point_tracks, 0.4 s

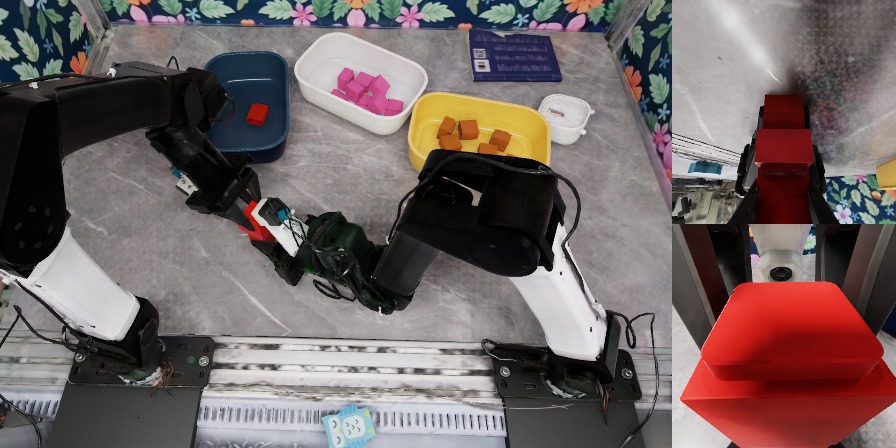R -121 20 757, -82 -26 51, 50 -76 41, 31. L -130 -12 707, 49 62 62, 47 -78 41, 31. Camera 693, 0 -48 -88
0: (321.6, 257.6, 0.696)
1: (255.1, 248.3, 0.747)
2: (272.5, 224.5, 0.768)
10: (201.5, 162.3, 0.633)
11: (261.7, 203.8, 0.717)
12: (243.9, 229.0, 0.697)

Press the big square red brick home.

0: (321.5, 257.7, 0.696)
1: (256.2, 246.7, 0.748)
2: (271.4, 226.0, 0.767)
10: (202.9, 162.8, 0.635)
11: (264.6, 200.1, 0.725)
12: (240.0, 234.5, 0.696)
